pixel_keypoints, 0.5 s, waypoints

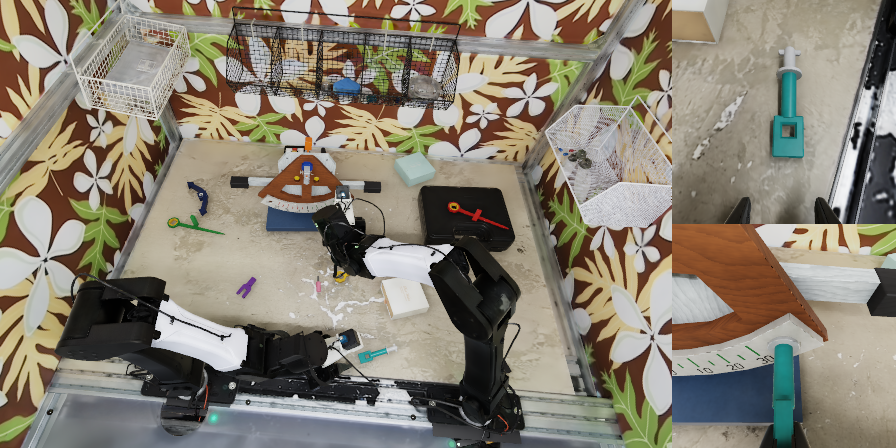R 18 -13 953, 0 -41 91, 100 -2 -1, 9. L 16 295 819, 70 21 68, 29 79 -54, 37. Camera 876, 3 -57 -82

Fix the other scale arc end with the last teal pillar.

R511520499504489498513488499 L468703492515720491507681491
